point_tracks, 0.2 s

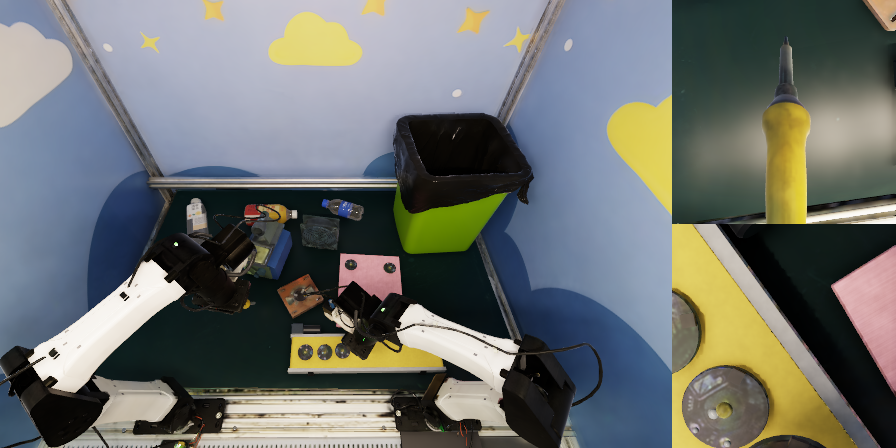R 49 293 792, -23 49 84, 56 -64 53, 39. L -233 183 708, 2 52 85, 98 14 -10, 14. Camera 879, 1 -64 -77
0: (370.3, 329.1, 0.691)
1: (348.9, 348.9, 0.776)
2: (361.3, 329.6, 0.807)
10: (215.4, 286.2, 0.605)
11: (240.8, 305.9, 0.706)
12: (226.6, 303.4, 0.710)

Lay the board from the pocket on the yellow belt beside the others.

0: (376.7, 338.0, 0.696)
1: (356.2, 356.5, 0.781)
2: (365.0, 339.7, 0.808)
10: (215.3, 286.2, 0.605)
11: (237.9, 305.5, 0.706)
12: (229.4, 304.0, 0.709)
